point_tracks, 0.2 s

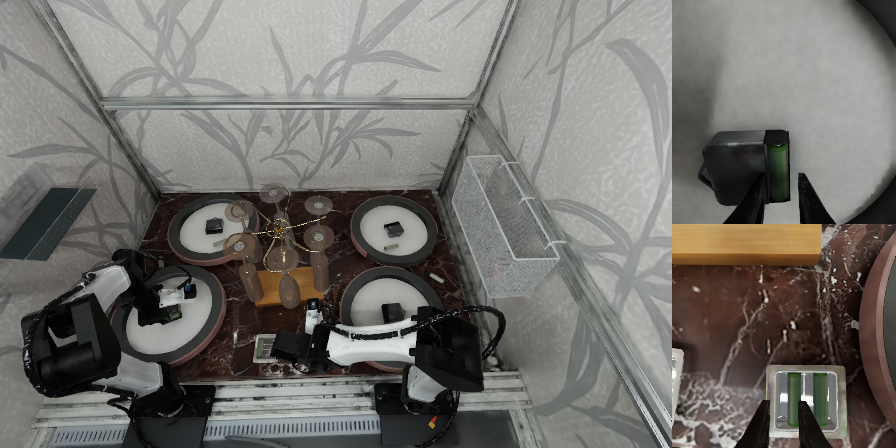R -55 316 828, -9 19 98, 99 -7 11, 21. L -487 265 880, 6 62 78, 40 71 -59, 24. Camera 904, 1 -63 -78
0: (317.2, 350.4, 0.711)
1: (308.3, 341.7, 0.826)
2: (323.3, 340.0, 0.830)
10: (143.7, 298.3, 0.786)
11: (167.3, 323.0, 0.867)
12: (166.1, 309.5, 0.893)

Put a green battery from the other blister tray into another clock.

0: (319.1, 352.6, 0.718)
1: (311.5, 344.3, 0.834)
2: (326.3, 342.4, 0.837)
10: (144.6, 297.9, 0.787)
11: (169.1, 322.0, 0.869)
12: (167.8, 308.6, 0.894)
